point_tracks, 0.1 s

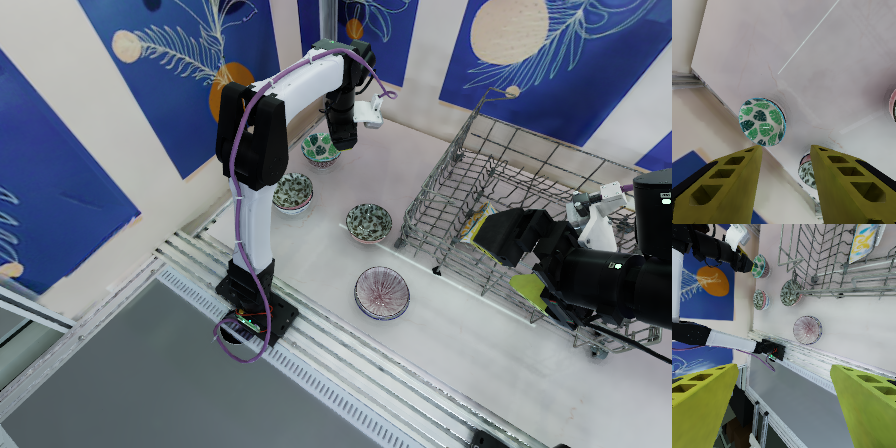R 207 47 395, -40 -6 91, 71 61 35, 90. L 12 -225 802, 1 29 96, 21 94 -28, 45. Camera 708, 0 -58 -82
0: (614.3, 283.5, 0.285)
1: (475.1, 235.4, 0.375)
2: (520.6, 285.1, 0.414)
10: (341.2, 106.4, 0.687)
11: (343.5, 147.6, 0.793)
12: (338.1, 126.0, 0.811)

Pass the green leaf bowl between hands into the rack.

0: (614.1, 283.5, 0.285)
1: (474.9, 235.2, 0.376)
2: (520.7, 285.2, 0.414)
10: (333.5, 105.7, 0.694)
11: (334.9, 141.9, 0.806)
12: (331.4, 121.4, 0.817)
